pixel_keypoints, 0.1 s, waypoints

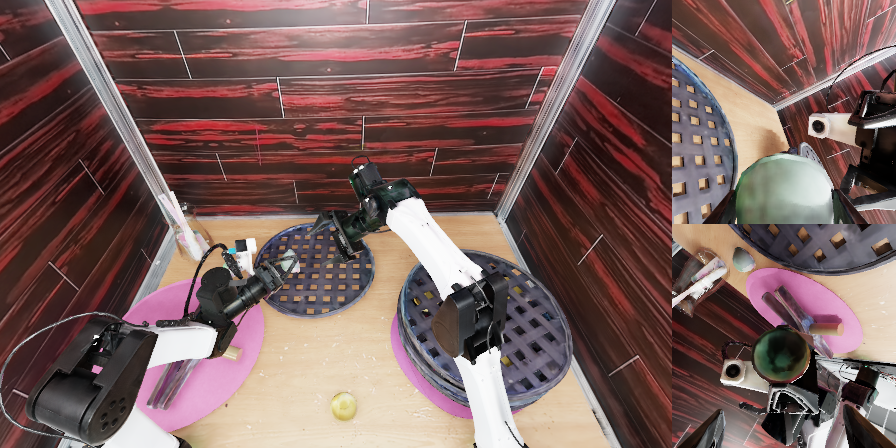R -38 55 733, -78 47 42, 43 88 -19, 76. L -109 95 764, 72 -49 49, 33 -38 -86, 59. Camera 796, -3 -70 -71

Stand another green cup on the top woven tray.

R525498500475507500492562500 L422597501467546479464555479
